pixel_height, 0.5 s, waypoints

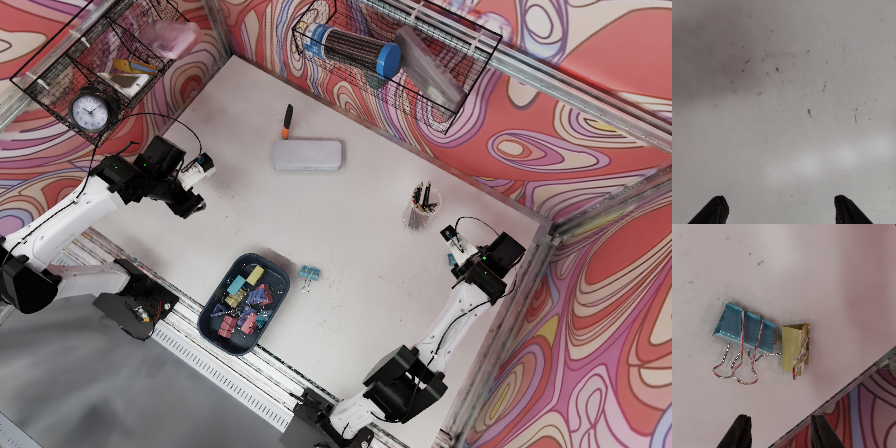R 342 929 194, 28 89 35, 75 -43 50, 31. L -360 901 356, 21 96 18, 68 -1 -73, 56. Camera 1037, 0 95 30, 100 0 0

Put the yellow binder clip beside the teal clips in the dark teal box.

R481262097500498499498 L194198137500500500501
